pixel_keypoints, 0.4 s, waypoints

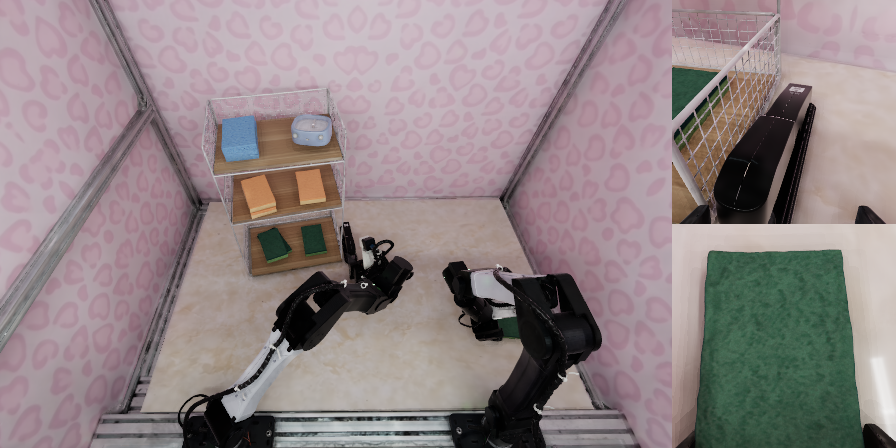R 440 280 910, 64 53 55, -8 76 -64, 74. L 73 93 1027, -37 -53 76, 93 -29 24, 70. Camera 894, -1 -64 -77

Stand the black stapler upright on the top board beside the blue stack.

R641624496655639478659658519 L536569521528530516511537524
